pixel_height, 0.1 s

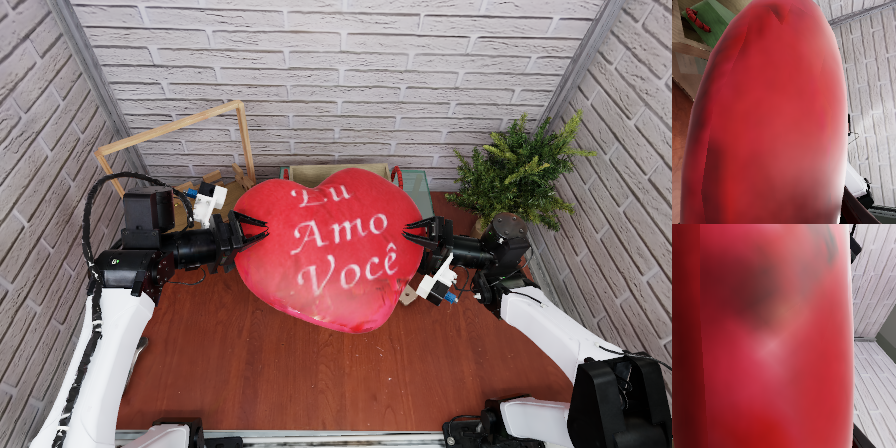R 142 575 434, -99 -3 16, 2 -100 -3, 62. L -112 534 402, 84 32 44, 41 -91 -12, 65. Camera 883, 3 77 63, 100 -4 0

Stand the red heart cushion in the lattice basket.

R390214346524500503461 L249216384524500502459
